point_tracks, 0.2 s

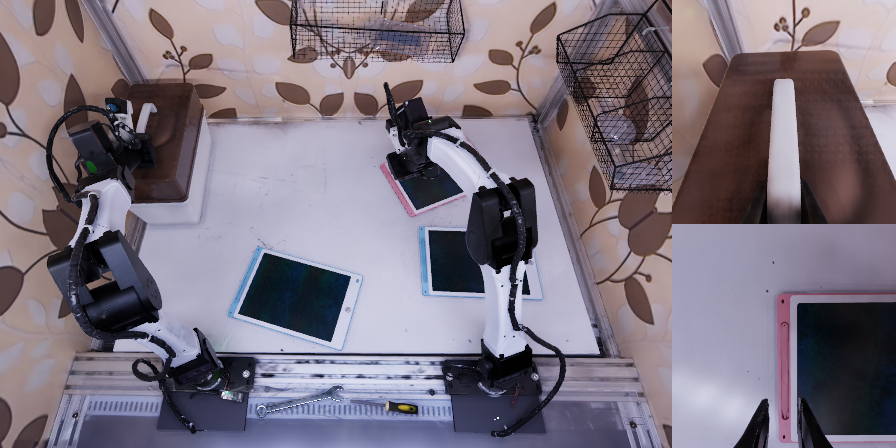R 166 -136 1020, -12 17 98, 93 -33 17, 17. L -440 -193 903, -3 -55 84, 100 -1 4, 18. Camera 917, -2 -49 -87
0: (415.4, 155.7, 0.902)
1: (394.1, 173.5, 1.017)
2: (407.2, 169.0, 1.023)
10: (120.6, 161.0, 0.802)
11: (151.2, 139.3, 0.903)
12: (134.3, 139.3, 0.902)

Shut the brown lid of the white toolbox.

0: (415.4, 155.7, 0.902)
1: (394.1, 173.5, 1.017)
2: (407.1, 169.1, 1.023)
10: (127.2, 159.4, 0.808)
11: (157.8, 138.9, 0.909)
12: (149.3, 138.8, 0.910)
